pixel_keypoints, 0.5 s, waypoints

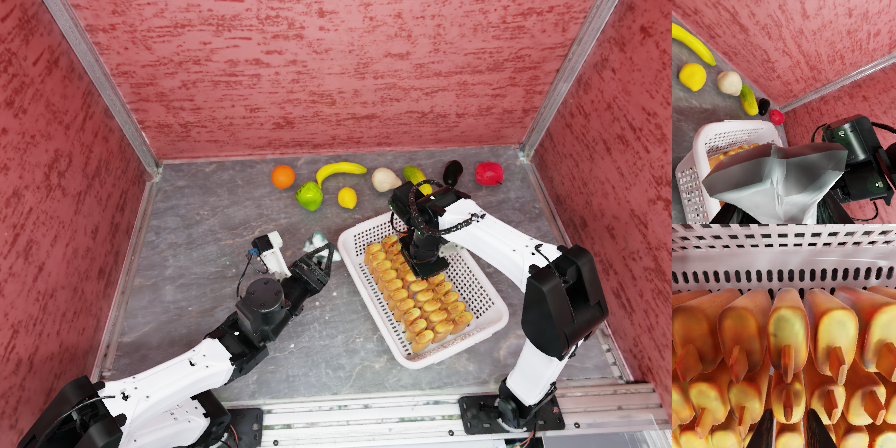R 184 105 878, 2 55 84, 41 76 -51, 18. L -25 56 766, 52 -66 54, 43 -34 -84, 41. Camera 890, -2 -56 -83

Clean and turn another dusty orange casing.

R590530507575558508586581505 L451611501493537507482547495
